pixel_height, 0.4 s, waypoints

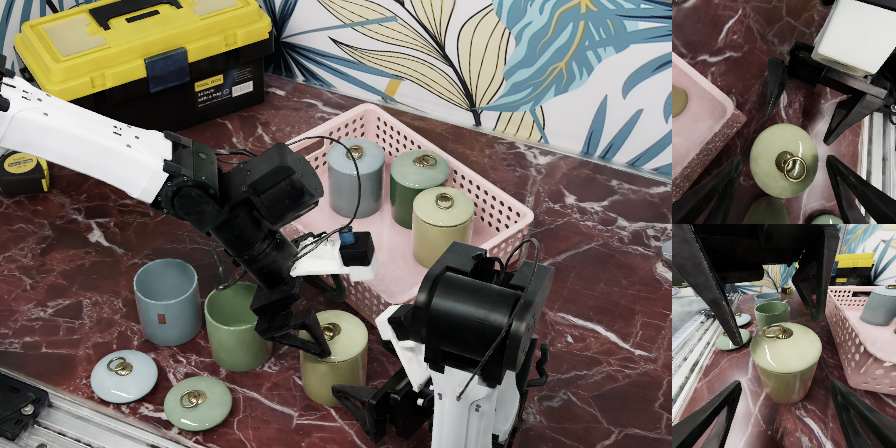R 26 998 853, -77 22 61, 62 3 78, 89. L -19 950 886, 59 80 -12, -21 0 -98, 89. Camera 1060, -1 67 74, 100 1 0

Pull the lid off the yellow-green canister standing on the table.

R366366064501500499501 L328321108500500501501
